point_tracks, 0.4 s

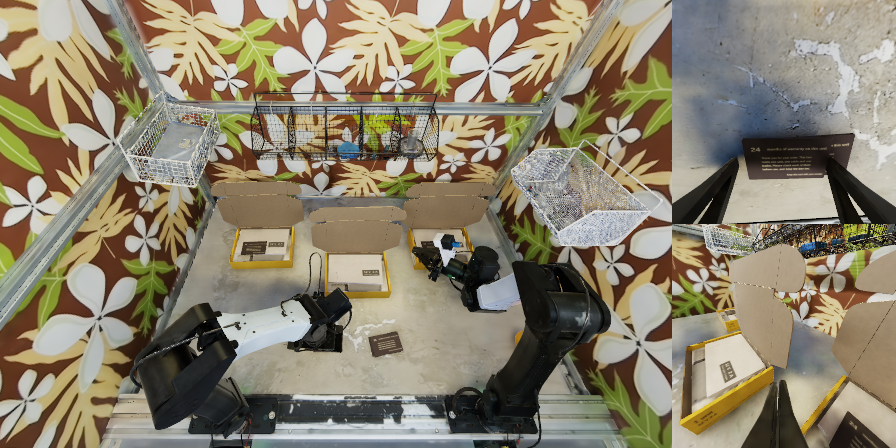R 247 84 818, -79 -40 46, 60 -62 50, 0. L -51 331 747, 2 58 82, 100 3 -5, 91. Camera 802, 0 -63 -77
0: (455.7, 270.1, 0.763)
1: (415.1, 253.6, 0.813)
2: (418.1, 249.3, 0.823)
10: (313.9, 331.6, 0.649)
11: (337.5, 343.2, 0.744)
12: (298.0, 341.1, 0.750)

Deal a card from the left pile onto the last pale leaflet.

0: (455.7, 270.1, 0.763)
1: (415.1, 253.6, 0.813)
2: (418.1, 249.2, 0.823)
10: (306.8, 330.5, 0.647)
11: (330.5, 342.0, 0.744)
12: (290.6, 339.5, 0.747)
